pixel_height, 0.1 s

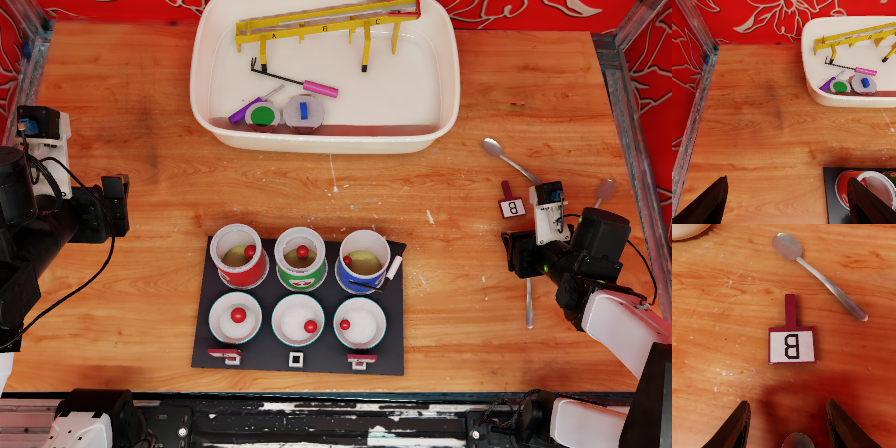R 342 836 325, -13 72 68, 98 2 18, 53. L -282 592 290, 1 64 77, 100 1 -1, 80. Camera 860, 3 93 37, 100 -3 0

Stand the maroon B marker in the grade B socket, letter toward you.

R527222041508500501501 L087183267500500500501
